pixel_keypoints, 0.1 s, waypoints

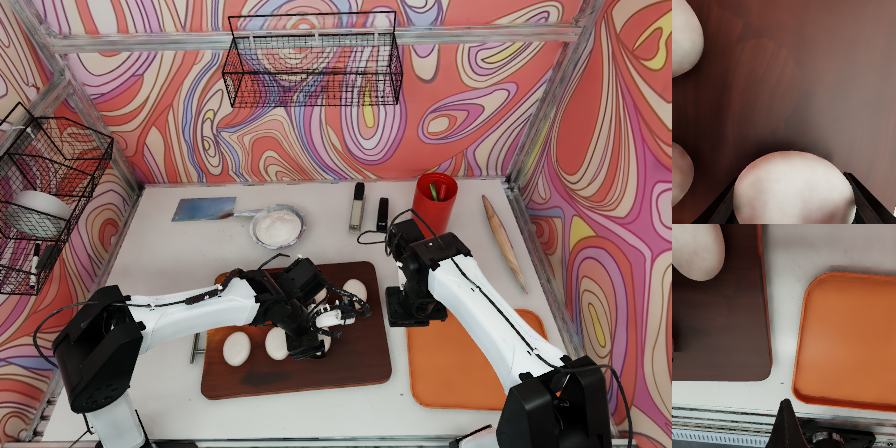R 140 190 759, -2 60 80, 100 -2 4, 0. L -42 246 838, 35 55 76, 19 75 -63, 68. Camera 854, -4 -63 -78

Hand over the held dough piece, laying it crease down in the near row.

R583604500566646500576645500 L456643509485713496476636518
